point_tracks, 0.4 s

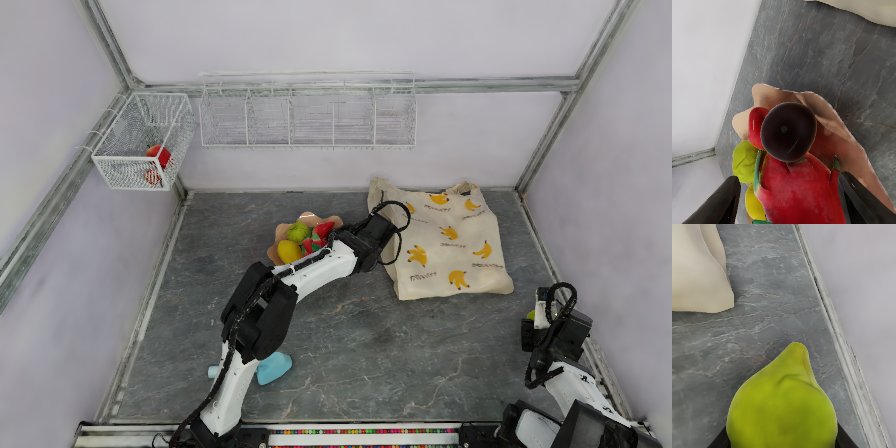R 504 250 877, 38 -9 92, 92 -3 -38, 51. L 19 49 961, -24 -15 96, 48 84 25, 69. Camera 891, -1 -63 -78
0: (549.8, 345.7, 0.767)
1: (525.2, 324.9, 0.891)
2: (558.1, 327.2, 0.864)
10: (356.0, 252.4, 0.846)
11: (350.8, 256.1, 0.972)
12: (335.1, 228.4, 0.950)

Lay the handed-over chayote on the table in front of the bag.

0: (548.5, 348.3, 0.769)
1: (532.5, 329.1, 0.886)
2: (546.4, 330.1, 0.875)
10: (356.0, 252.4, 0.846)
11: (350.7, 256.0, 0.972)
12: (335.2, 228.5, 0.950)
